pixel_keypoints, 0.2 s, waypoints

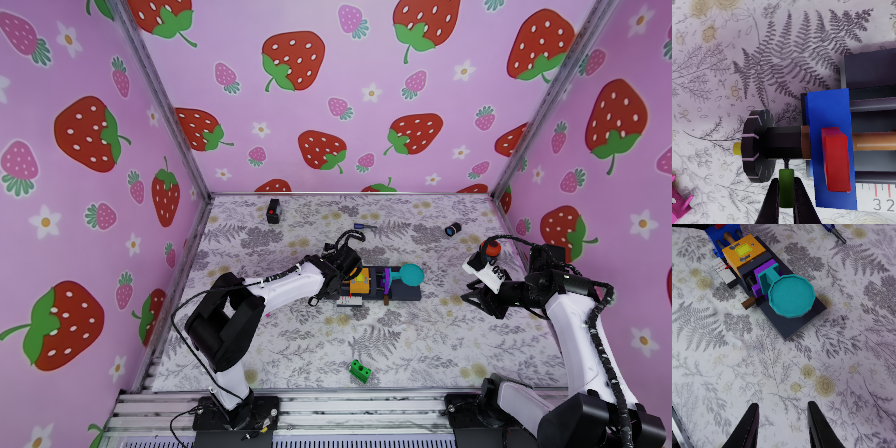R 335 172 768, -53 16 84, 62 -60 51, 34. L -47 182 905, -15 23 96, 97 21 10, 10. Camera 883, 0 -64 -77

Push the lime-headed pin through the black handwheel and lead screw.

R681605500627616497638589502 L490585514488586512481584513
